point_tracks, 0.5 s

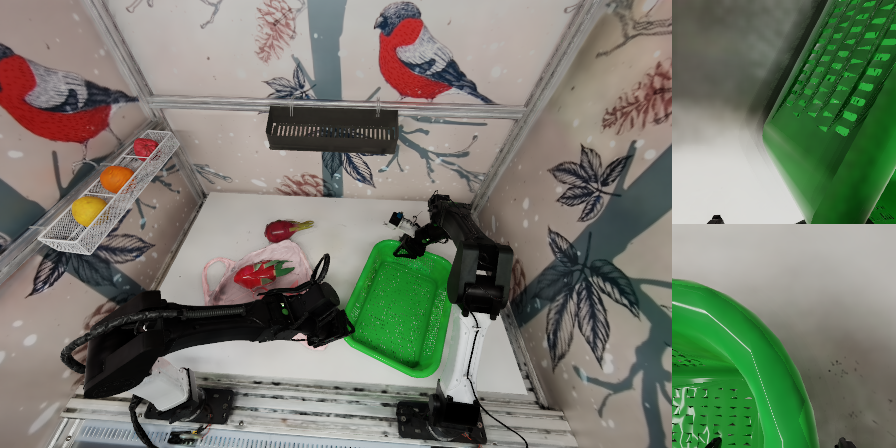R 211 82 890, -57 42 71, 42 -59 69, 48. L 17 291 713, 58 44 68, 80 -47 -38, 56. Camera 814, 0 -64 -77
0: (428.2, 234.5, 0.805)
1: (396.4, 255.4, 0.866)
2: (401.6, 242.1, 0.913)
10: (313.8, 324.0, 0.631)
11: (354.1, 327.8, 0.699)
12: (331.0, 336.7, 0.728)

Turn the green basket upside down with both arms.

0: (428.4, 234.0, 0.804)
1: (397.2, 253.5, 0.871)
2: (401.5, 242.6, 0.909)
10: (315.8, 323.2, 0.632)
11: (356.0, 326.4, 0.700)
12: (333.2, 335.7, 0.729)
